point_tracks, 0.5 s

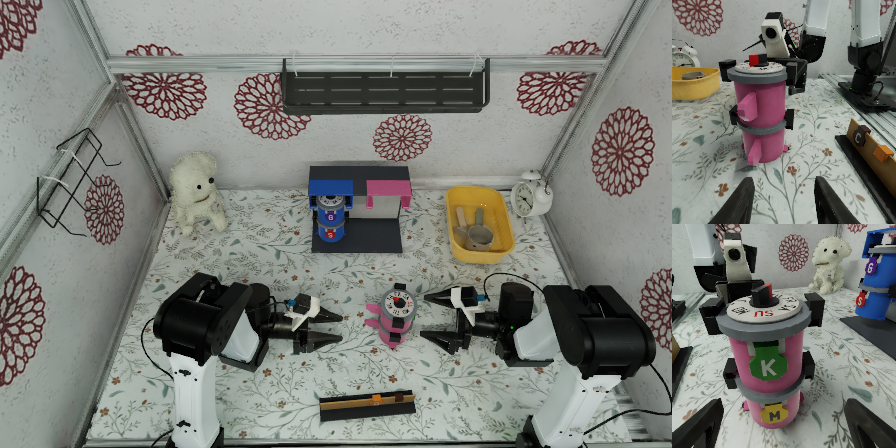R 204 203 885, -97 -10 24, 23 -72 65, 90. L 0 226 868, 100 6 4, -2 76 -65, 41. Camera 897, 0 -64 -77
0: (485.9, 324.2, 0.856)
1: (426.4, 338.4, 0.849)
2: (430.5, 294.8, 0.921)
10: (280.4, 325.6, 0.863)
11: (335.7, 341.7, 0.848)
12: (336.2, 315.6, 0.888)

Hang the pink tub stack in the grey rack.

0: (485.5, 323.4, 0.849)
1: (426.0, 338.9, 0.837)
2: (429.1, 293.3, 0.907)
10: (280.4, 324.8, 0.863)
11: (335.7, 340.9, 0.848)
12: (336.2, 314.3, 0.889)
